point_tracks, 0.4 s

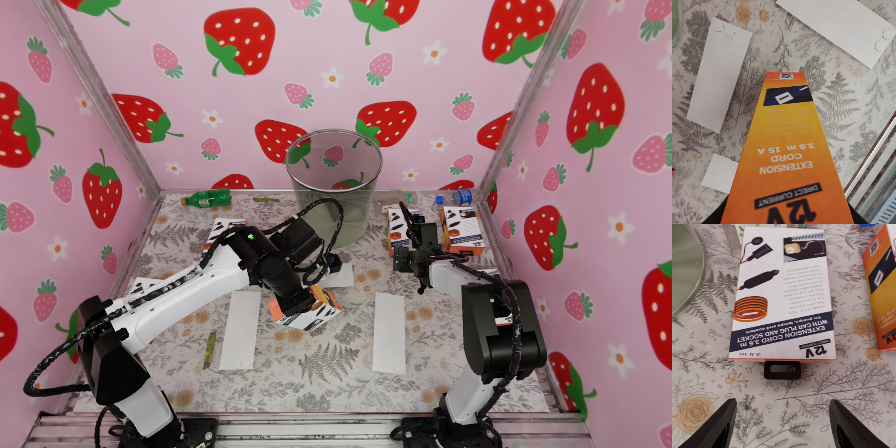R 215 94 971, 2 -1 100, 100 2 -2, 71. L -76 166 760, 23 51 83, 42 72 -56, 50. Camera 885, 0 -63 -77
0: (421.1, 262.1, 0.851)
1: (395.4, 256.5, 0.972)
2: (427.6, 257.4, 0.970)
10: (282.3, 278.2, 0.660)
11: (307.5, 312.0, 0.740)
12: (296.1, 285.8, 0.779)

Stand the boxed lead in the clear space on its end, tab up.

0: (421.1, 262.1, 0.851)
1: (395.2, 256.5, 0.972)
2: (427.8, 257.3, 0.970)
10: (298.5, 280.2, 0.682)
11: (301.8, 319.1, 0.756)
12: (292.6, 297.6, 0.788)
